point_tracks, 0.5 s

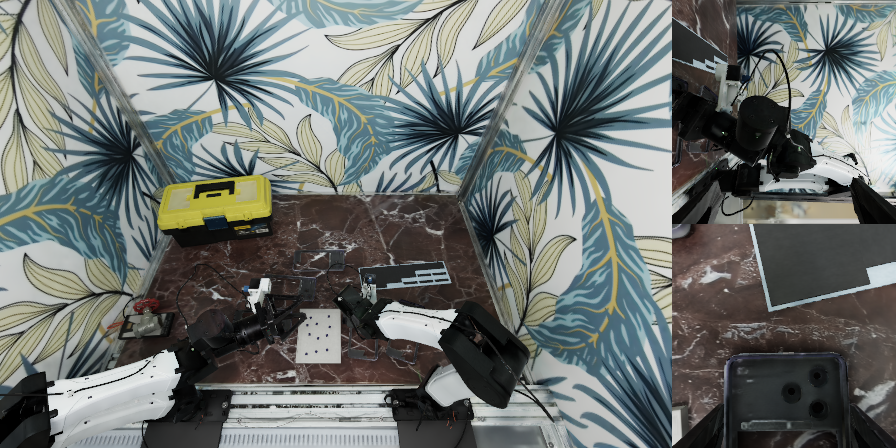R 88 265 887, 6 14 99, 99 11 -8, 82. L -84 196 679, 91 -32 26, 0 -64 -77, 93. Camera 878, 0 -62 -78
0: (366.9, 319.1, 0.769)
1: (348.2, 309.9, 0.891)
2: (382.3, 314.5, 0.884)
10: (247.8, 330.9, 0.648)
11: (297.0, 298.7, 0.635)
12: (301.8, 319.0, 0.722)

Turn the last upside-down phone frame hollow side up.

0: (367.2, 318.9, 0.770)
1: (350.6, 310.0, 0.893)
2: (382.0, 314.0, 0.884)
10: (247.8, 330.9, 0.648)
11: (297.1, 298.7, 0.635)
12: (301.8, 319.1, 0.722)
